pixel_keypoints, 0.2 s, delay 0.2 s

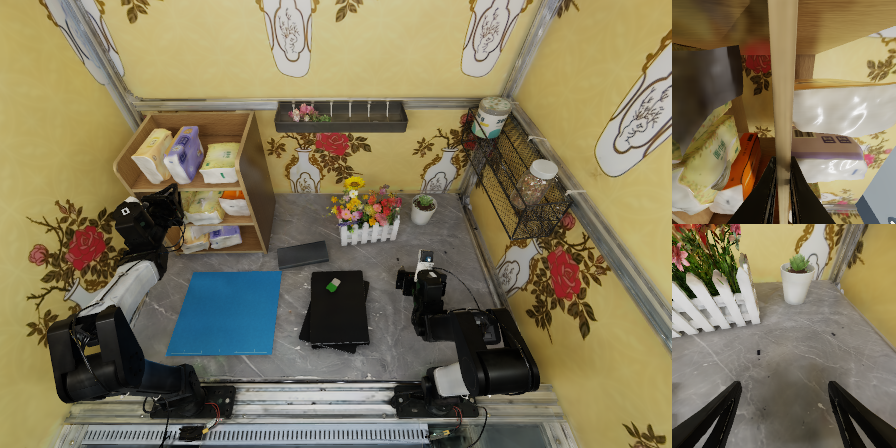R 255 147 930, 12 -41 90, 99 8 -10, 89. L -442 -94 818, 0 -76 65, -1 -65 -76, 12. Camera 882, -1 -64 -77

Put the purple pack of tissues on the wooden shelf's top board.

R587606500 L320502483336447490339456480
